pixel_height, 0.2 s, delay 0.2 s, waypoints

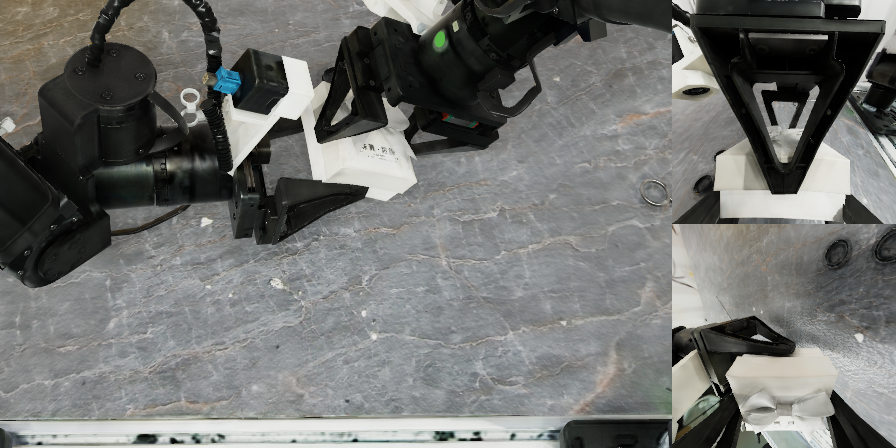R 10 583 347, -60 79 -10, 78 61 15, 72. L -12 605 344, 96 22 19, 19 -1 -98, 68. Camera 692, -2 91 42, 100 2 0

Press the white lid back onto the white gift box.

R367135109499498502497 L341152088501499500514
